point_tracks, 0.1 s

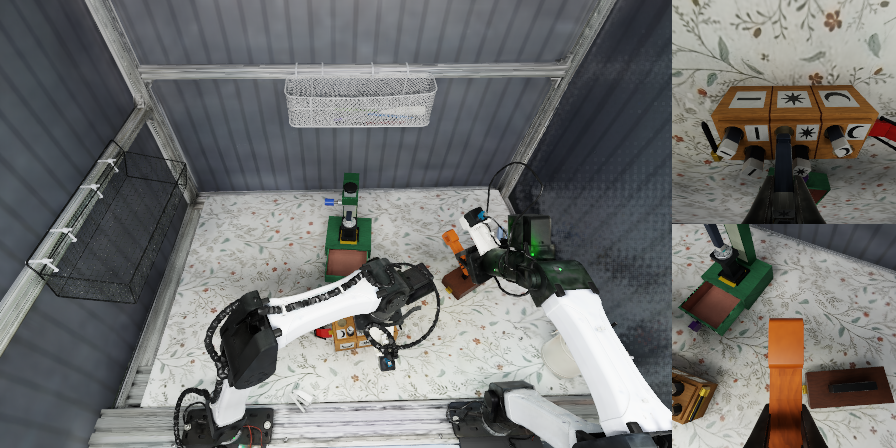R 298 73 760, -31 -5 95, 90 -34 28, 20. L 87 231 777, -3 49 87, -99 11 -9, 13. Camera 880, -1 -63 -77
0: (505.1, 263.9, 0.646)
1: (457.0, 258.6, 0.754)
2: (470.4, 252.3, 0.765)
10: (379.8, 307.7, 0.672)
11: (365.8, 321.8, 0.775)
12: (379.3, 320.0, 0.778)

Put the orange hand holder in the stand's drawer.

0: (505.1, 263.9, 0.646)
1: (460.3, 257.1, 0.757)
2: (467.1, 253.9, 0.763)
10: (379.6, 306.8, 0.678)
11: (367.7, 320.9, 0.781)
12: (375.8, 319.7, 0.784)
